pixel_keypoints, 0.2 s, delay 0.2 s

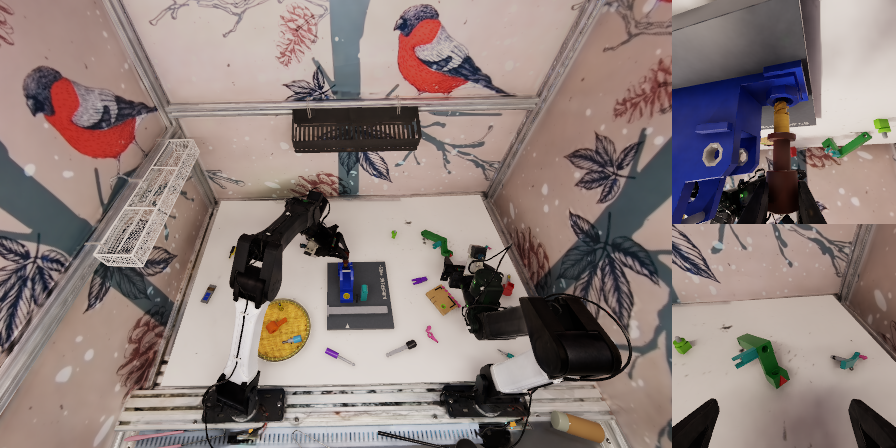R 393 117 906, 12 -55 83, 99 9 -9, 89. L 28 97 935, 68 57 45, 24 -76 60, 20. Camera 883, -1 -64 -77

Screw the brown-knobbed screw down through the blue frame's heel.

R636598500608553500643558500 L482518511509543509507555515
